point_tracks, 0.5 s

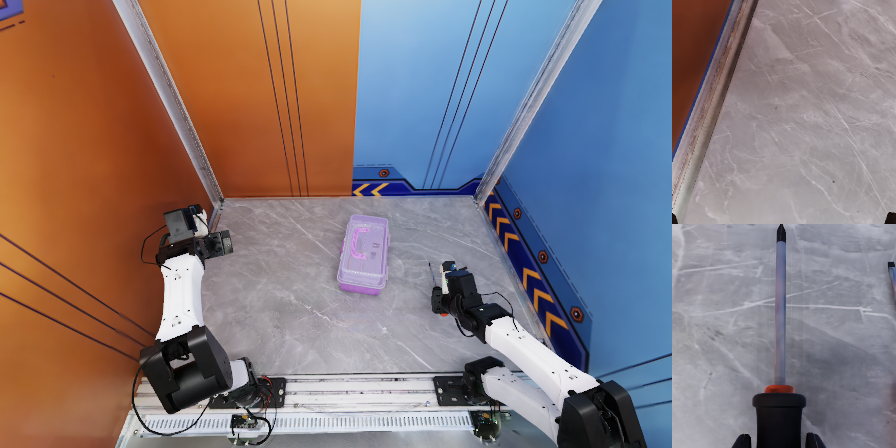R 329 225 871, 0 2 100, 100 0 0, 26. L -370 61 818, -16 -1 99, 97 -20 16, 93. Camera 873, -1 -65 -76
0: (456.4, 305.4, 0.751)
1: (432.7, 295.0, 0.871)
2: (447.1, 295.0, 0.871)
10: (198.0, 248.7, 0.699)
11: (230.8, 240.6, 0.827)
12: (191.5, 248.8, 0.809)

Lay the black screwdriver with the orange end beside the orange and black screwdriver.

0: (451.0, 308.8, 0.785)
1: (432.3, 296.7, 0.905)
2: (438.3, 296.7, 0.905)
10: (198.0, 248.6, 0.699)
11: (230.8, 240.5, 0.827)
12: (191.2, 248.8, 0.809)
